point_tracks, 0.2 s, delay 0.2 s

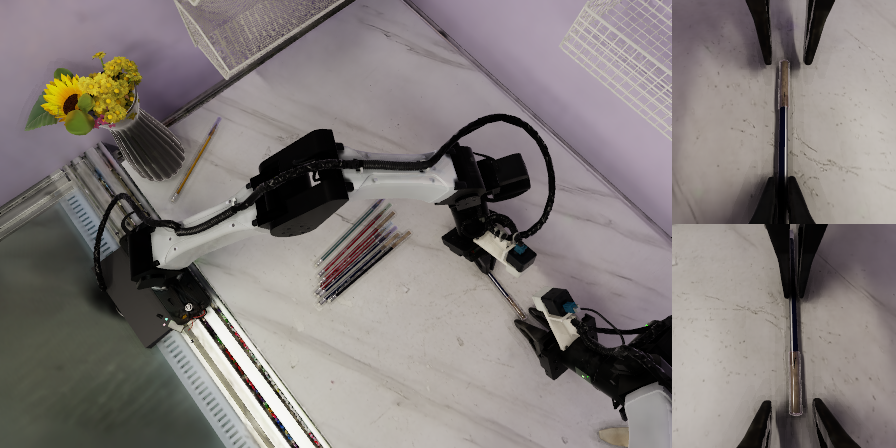R 332 165 741, -42 -33 84, 82 -54 20, 29. L 271 76 777, 38 78 50, -83 53 -19, 5. Camera 779, 0 -30 -96
0: (593.2, 361.8, 0.640)
1: (518.1, 328.5, 0.736)
2: (538.9, 311.7, 0.746)
10: (470.8, 213.6, 0.717)
11: (480.6, 269.8, 0.775)
12: (491.2, 262.2, 0.779)

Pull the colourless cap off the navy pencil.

0: (585.2, 355.0, 0.647)
1: (513.2, 321.1, 0.744)
2: (534.1, 305.6, 0.753)
10: (470.8, 213.6, 0.717)
11: (481.7, 269.0, 0.775)
12: (490.2, 262.9, 0.779)
